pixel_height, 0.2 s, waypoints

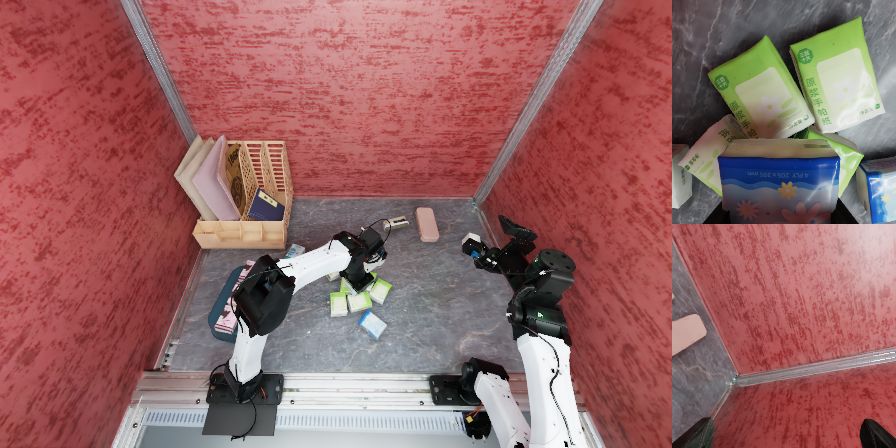R 393 539 418, -6 11 99, 29 -95 13, 82. L 76 798 408, 18 98 11, 59 -1 -81, 44. Camera 879, 0 77 63, 100 0 0

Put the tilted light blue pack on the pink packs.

R491232340500500500500 L347276107504489496495
